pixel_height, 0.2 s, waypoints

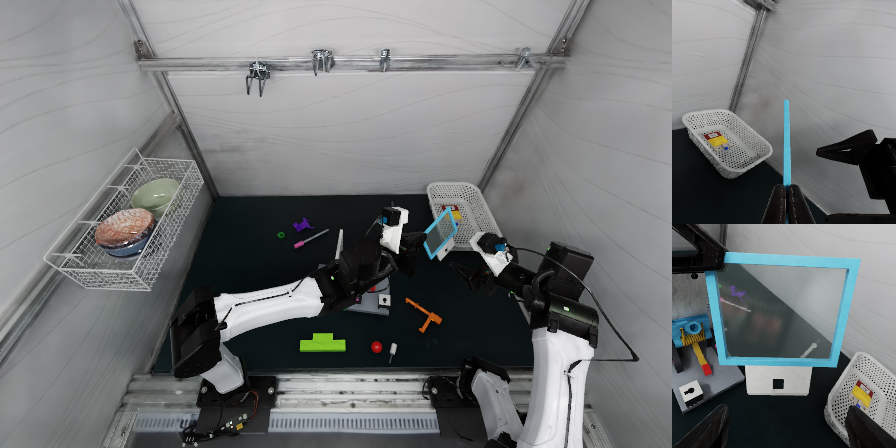R 302 541 363, -52 35 78, 71 -34 62, 74. L 188 499 380, 81 -3 58, 53 -38 -76, 5. Camera 862, -1 76 65, 100 1 0

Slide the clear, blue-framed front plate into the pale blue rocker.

R468258321497498502501 L421237366501500499495
